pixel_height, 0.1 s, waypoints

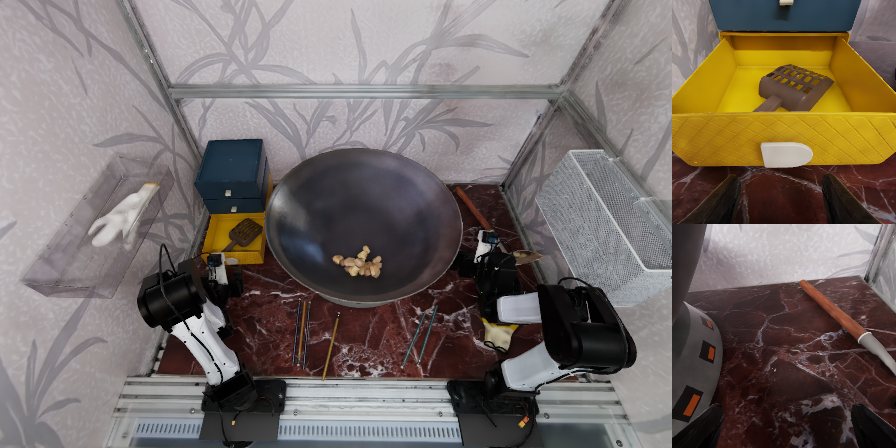R 397 795 494, 4 39 92, 100 6 -7, 88. L -339 844 463, -3 34 94, 100 -1 3, 57. Camera 881, -1 80 60, 100 1 0

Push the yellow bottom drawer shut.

R470251086 L230269035501498501501
